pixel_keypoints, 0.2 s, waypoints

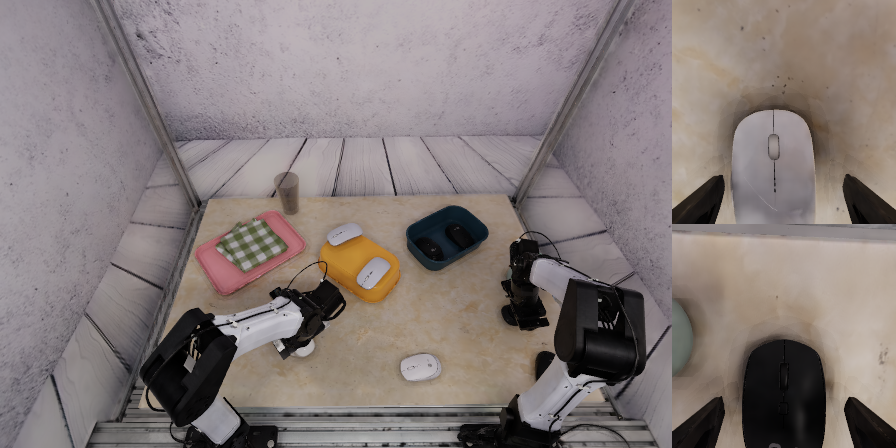R 505 236 923, 36 59 72, 5 76 -64, 85. L -99 283 888, -18 40 90, 78 -49 38, 85. Camera 885, -1 -66 -75

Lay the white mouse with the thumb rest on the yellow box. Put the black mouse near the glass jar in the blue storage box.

R685602510676605511693662504 L466657508476649507444686504
